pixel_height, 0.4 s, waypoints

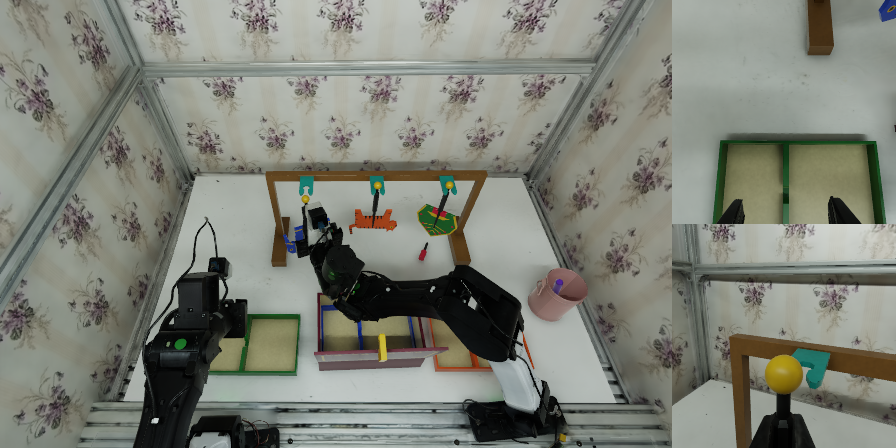R -65 633 524, -34 -17 93, 94 -1 34, 12. L -222 712 327, 0 78 63, 100 0 0, 46. Camera 891, 0 79 61, 100 0 0

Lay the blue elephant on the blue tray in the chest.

R309220259481484474488 L231309179500500500501
